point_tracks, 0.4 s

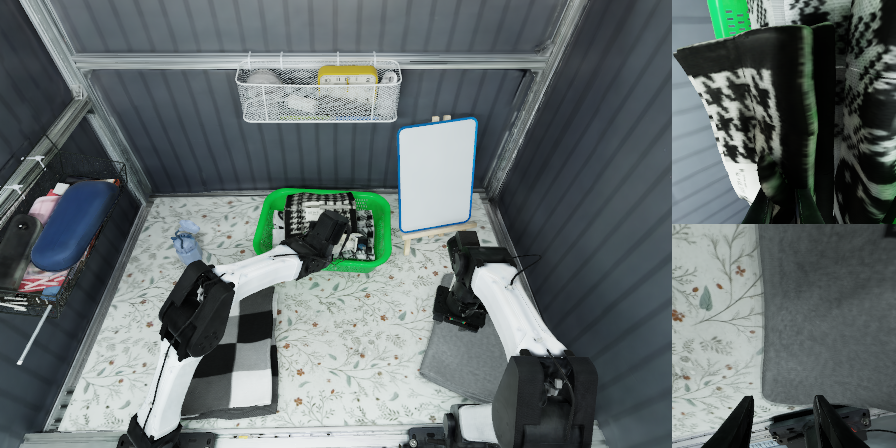R 255 221 814, 1 64 77, 95 25 -21, 42. L -36 21 993, 1 -28 96, -8 96 28, 13. Camera 895, -1 -64 -77
0: (464.5, 296.9, 0.722)
1: (436.3, 318.7, 0.821)
2: (464.4, 327.2, 0.808)
10: (320.8, 246.8, 0.878)
11: (322.5, 237.5, 0.998)
12: (323.4, 226.1, 0.989)

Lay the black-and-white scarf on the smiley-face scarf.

0: (464.5, 297.0, 0.722)
1: (436.3, 318.8, 0.821)
2: (464.5, 327.3, 0.807)
10: (320.5, 252.7, 0.870)
11: (323.3, 250.3, 0.990)
12: (323.6, 243.0, 0.989)
